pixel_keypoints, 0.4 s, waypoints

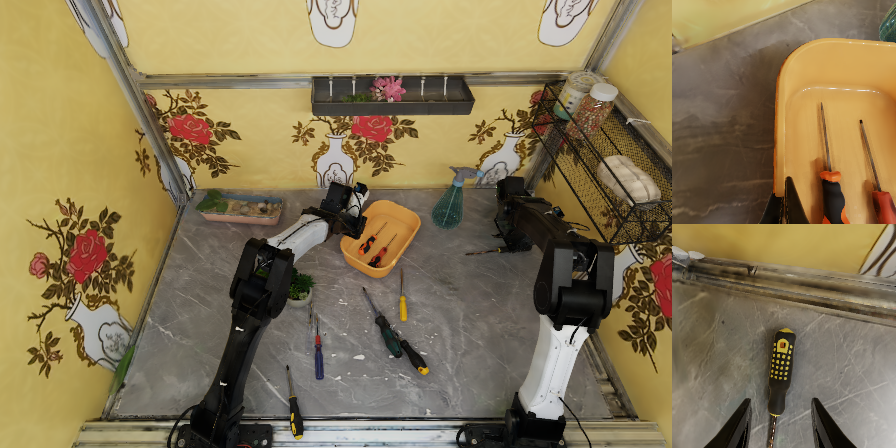R 503 43 994, 51 31 81, 25 84 -48, 43. L 70 0 1072, 48 5 87, 81 36 -47, 3. Camera 882, -2 -64 -77

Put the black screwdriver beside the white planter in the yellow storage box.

R684496503686506497694532501 L504497500525501502521499498
